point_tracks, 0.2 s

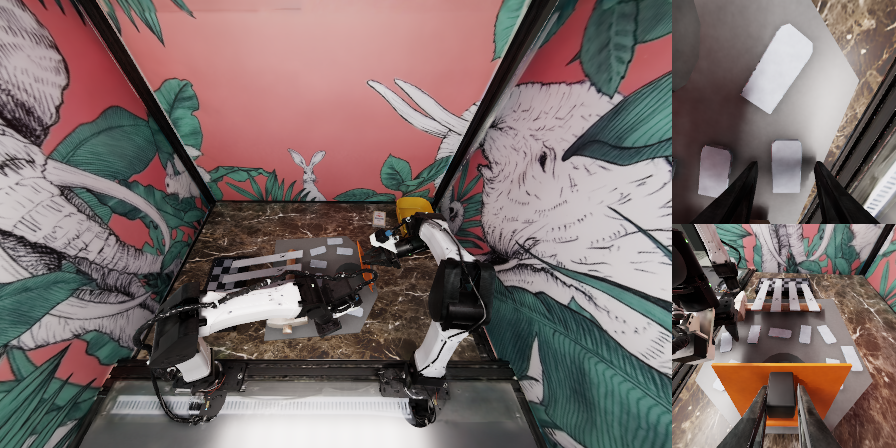R 110 114 698, -89 34 30, -8 -77 63, 24. L -22 306 677, 16 59 80, 35 72 -60, 54. Camera 796, 1 -64 -77
0: (405.4, 247.2, 0.661)
1: (370.6, 264.5, 0.684)
2: (368.1, 252.8, 0.712)
10: (321.2, 310.1, 0.582)
11: (333.0, 331.8, 0.655)
12: (325.5, 308.9, 0.699)

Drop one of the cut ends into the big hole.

0: (405.2, 247.4, 0.662)
1: (370.1, 263.0, 0.688)
2: (368.3, 255.0, 0.707)
10: (320.3, 311.7, 0.587)
11: (331.3, 333.5, 0.660)
12: (324.0, 310.3, 0.704)
